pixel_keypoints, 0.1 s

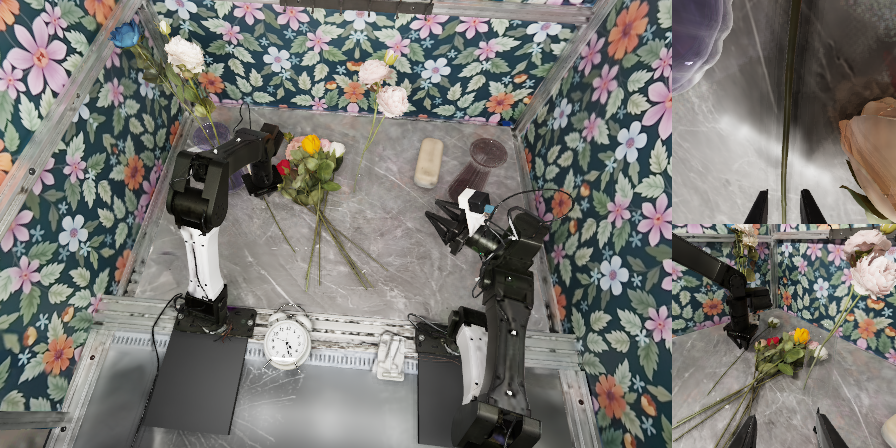R 217 -29 772, -73 -55 40, 68 -65 35, 35. L -216 -89 1075, -12 43 89, 88 -37 30, 21. Camera 946, 1 -46 -89

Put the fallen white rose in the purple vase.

R649527500593491501606469498 L427424506437453507421461505
